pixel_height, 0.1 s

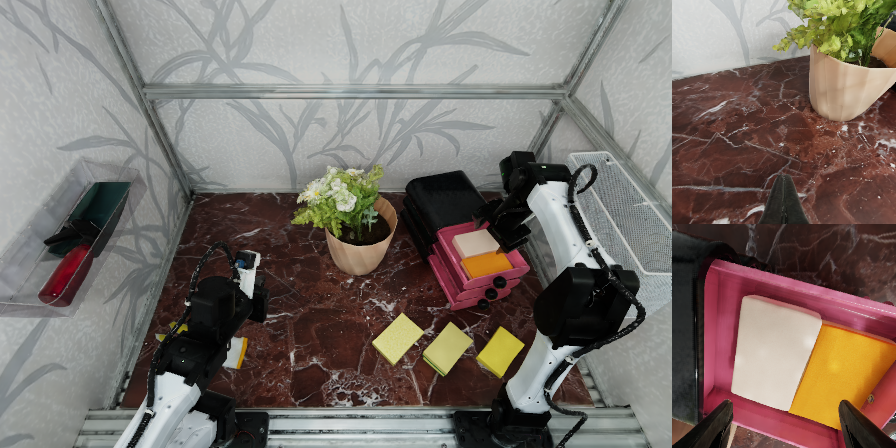R 380 674 515, -2 98 18, 47 16 -87, 75. L -168 675 394, 27 43 86, 95 -1 -30, 0. Camera 882, 0 77 64, 100 0 0

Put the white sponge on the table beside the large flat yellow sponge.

R490241200488518500501 L261281208
